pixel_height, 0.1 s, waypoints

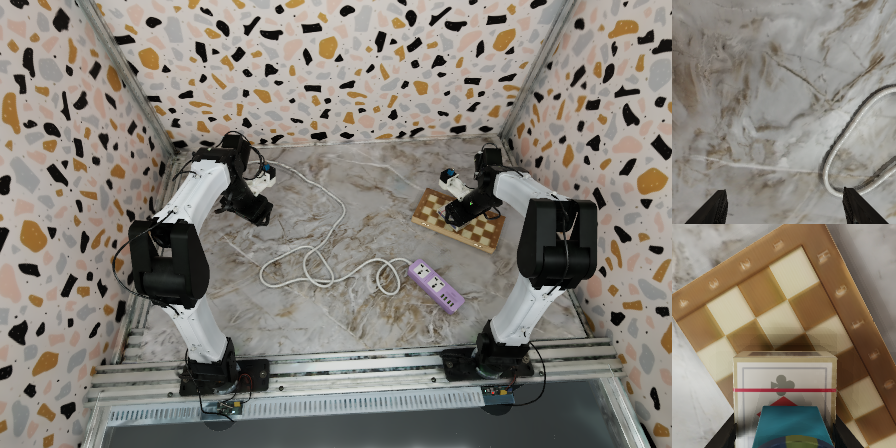R 322 821 557, -18 95 26, 85 1 53, 53. L -228 751 515, 8 99 14, 86 0 -51, 72. Camera 879, -2 84 54, 100 2 0

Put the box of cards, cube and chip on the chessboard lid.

R463212057506494502488 L254216129500500500501
